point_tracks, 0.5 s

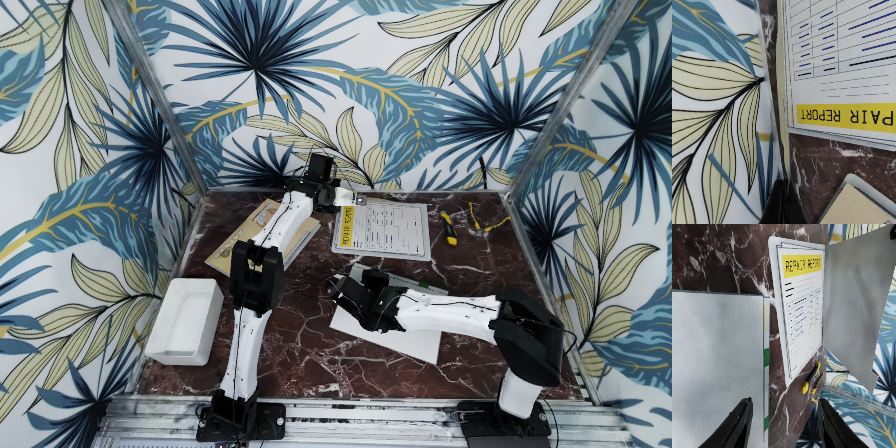R 100 148 865, 13 -29 95, 13 -95 -30, 50. L 9 -84 997, 38 -3 92, -13 99 8, 2. Camera 896, -1 -62 -79
0: (372.3, 302.4, 0.751)
1: (371.2, 290.7, 0.875)
2: (375.5, 267.4, 0.854)
10: (322.5, 194.7, 0.886)
11: (338.3, 200.4, 0.998)
12: (339.3, 193.3, 0.996)

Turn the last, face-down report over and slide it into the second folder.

0: (360.3, 376.0, 0.694)
1: (364.1, 345.7, 0.816)
2: (370.8, 325.5, 0.784)
10: (322.6, 194.7, 0.886)
11: (338.3, 200.0, 0.998)
12: (339.2, 193.5, 0.996)
